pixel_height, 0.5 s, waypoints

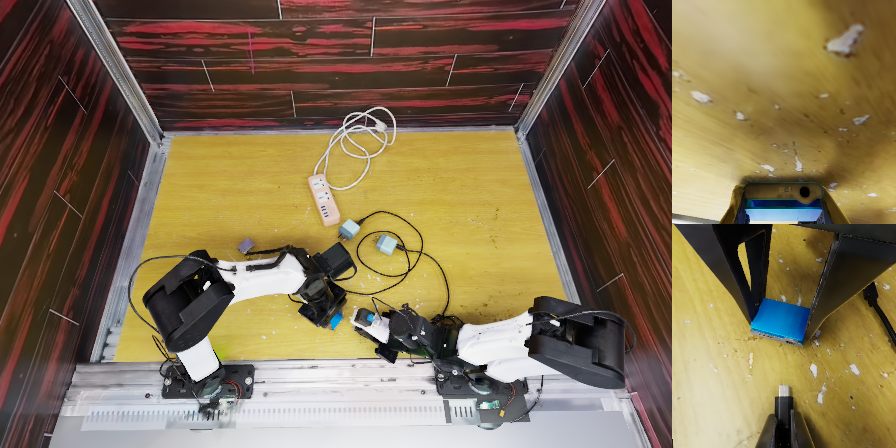R 58 937 250, -71 63 32, 38 -4 92, 10. L -16 936 279, 28 94 -19, 63 -3 77, 40. Camera 951, -1 86 50, 100 1 0

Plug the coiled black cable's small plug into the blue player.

R357327020501529503490 L328323004496500508460
